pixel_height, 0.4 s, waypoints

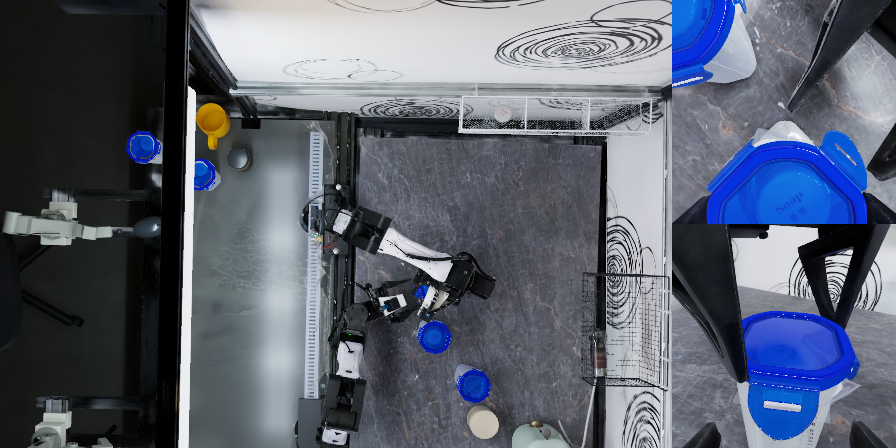R 184 1898 -155, 92 11 37, 38 -4 -93, 73. L 240 1864 -138, -17 94 -30, -88 0 48, 85. Camera 2016, -1 100 2, 100 1 0

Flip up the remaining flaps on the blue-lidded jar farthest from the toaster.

R414293119501503500499 L433289149502500500495
